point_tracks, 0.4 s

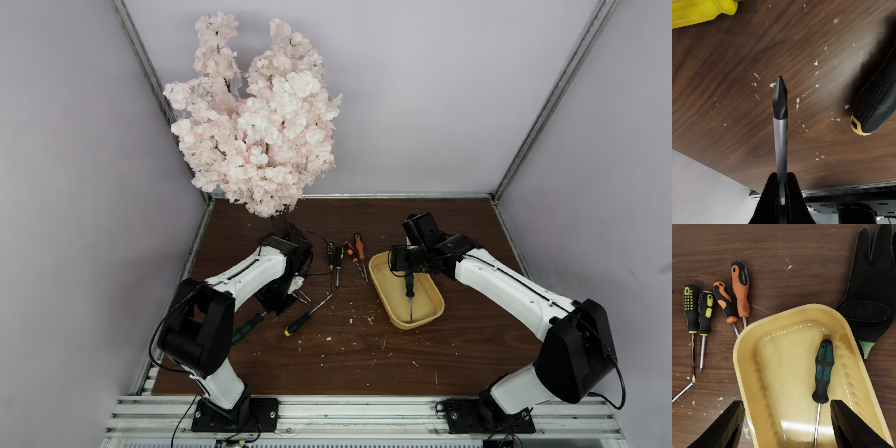R 193 102 852, -13 16 98, 99 7 12, 62. L -186 234 837, -33 66 67, 71 64 -28, 5. Camera 881, 0 -64 -77
0: (422.4, 258.2, 0.735)
1: (390.6, 259.7, 0.847)
2: (418.7, 261.2, 0.857)
10: (277.6, 285.8, 0.757)
11: (271.6, 312.1, 0.834)
12: (265.7, 305.5, 0.841)

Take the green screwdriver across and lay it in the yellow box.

0: (420.1, 247.1, 0.728)
1: (378.9, 260.0, 0.810)
2: (404.5, 262.5, 0.843)
10: (300.5, 294.6, 0.731)
11: (288.0, 307.5, 0.826)
12: (285.0, 300.7, 0.830)
